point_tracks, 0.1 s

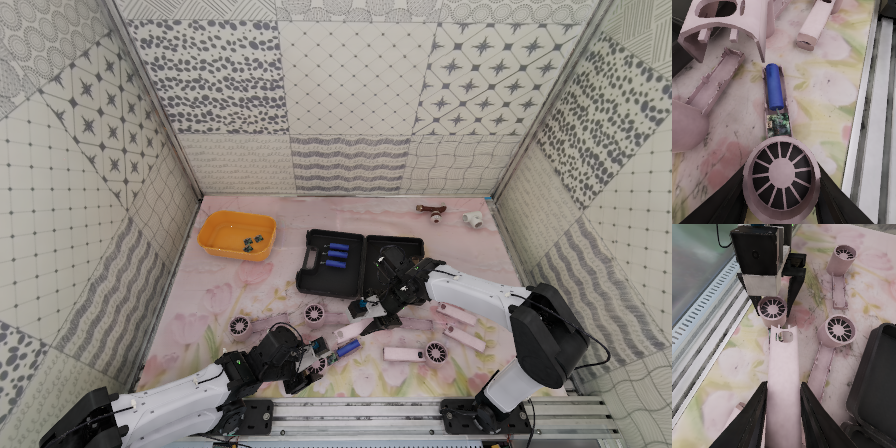R 67 259 798, -63 67 39, -40 -72 57, 31. L -57 366 806, 63 29 72, 36 71 -60, 58. Camera 886, 1 -64 -77
0: (395.4, 298.4, 0.750)
1: (366.8, 334.4, 0.783)
2: (357.8, 316.3, 0.812)
10: (278.5, 367.3, 0.720)
11: (318.7, 380.7, 0.783)
12: (309.2, 351.1, 0.830)

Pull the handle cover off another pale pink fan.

0: (413.5, 290.0, 0.748)
1: (380.8, 322.4, 0.784)
2: (374.9, 309.8, 0.806)
10: (279.1, 367.3, 0.721)
11: (319.0, 376.8, 0.788)
12: (312.2, 353.9, 0.823)
